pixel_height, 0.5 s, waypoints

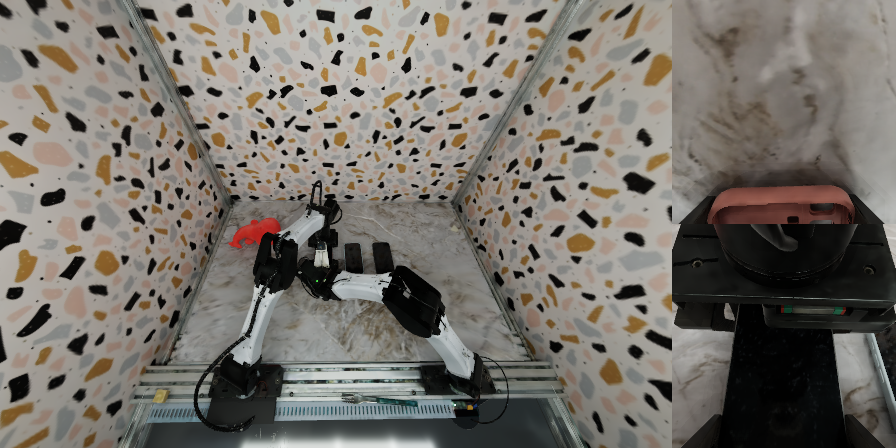R -40 750 432, 1 56 83, 100 -1 0, 71. L -42 780 529, 0 99 15, 100 0 1, 74. Camera 794, 1 77 64, 100 -1 0

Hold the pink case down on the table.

R322263029498499499485 L324245014500500500482
